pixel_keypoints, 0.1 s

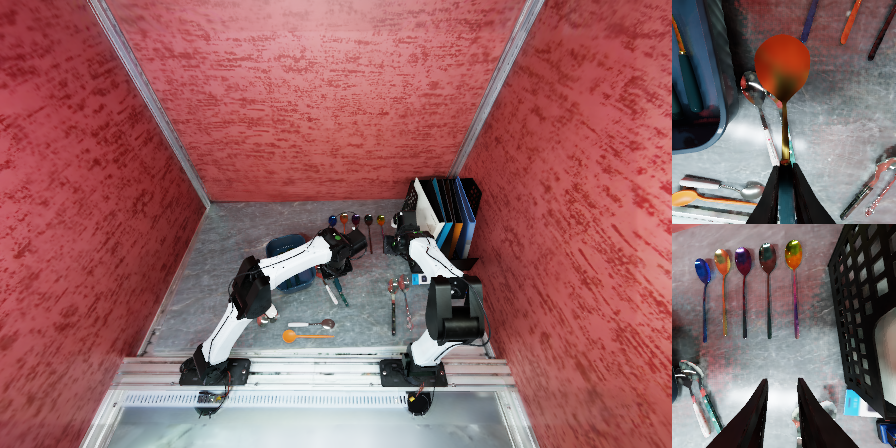R 205 91 935, -13 18 97, 99 10 11, 29. L -5 181 890, -4 49 87, 95 -24 18, 12. Camera 901, 1 -64 -77

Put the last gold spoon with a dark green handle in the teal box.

R566531500546535499561537501 L477538513481555511475558513
